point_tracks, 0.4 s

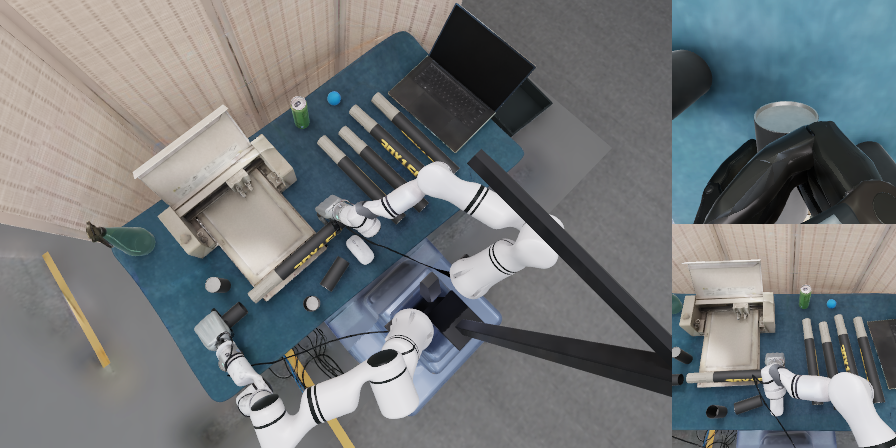R -11 14 1214, -6 80 60, -60 -51 62, 48, tips -26 92 121, -37 133 139, -36 83 85, -46 84 66, -63 80 59. L -359 323 1156, 13 8 99, -67 -73 15, 47, tips 7 91 121, 21 130 144, 23 80 81, 36 84 68, 53 80 60. Camera 1258, 0 -20 -98
0: (334.6, 198.2, 1.142)
1: (338.8, 233.3, 1.193)
2: (326.7, 222.9, 1.235)
3: (-0.026, 0.092, 0.121)
4: (-0.037, 0.133, 0.139)
5: (-0.036, 0.083, 0.085)
6: (-0.046, 0.084, 0.066)
7: (-0.063, 0.080, 0.059)
10: (206.8, 332.0, 1.037)
11: (218.5, 316.0, 1.161)
12: (231.4, 332.1, 1.151)
13: (0.007, 0.091, 0.121)
14: (0.021, 0.130, 0.144)
15: (0.023, 0.080, 0.081)
16: (0.036, 0.084, 0.068)
17: (0.053, 0.080, 0.060)

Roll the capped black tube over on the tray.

0: (331.9, 199.1, 1.150)
1: (335.4, 233.1, 1.201)
2: (327.6, 226.2, 1.234)
10: (206.8, 331.9, 1.037)
11: (220.7, 318.8, 1.159)
12: (229.1, 329.3, 1.152)
13: (0.007, 0.090, 0.122)
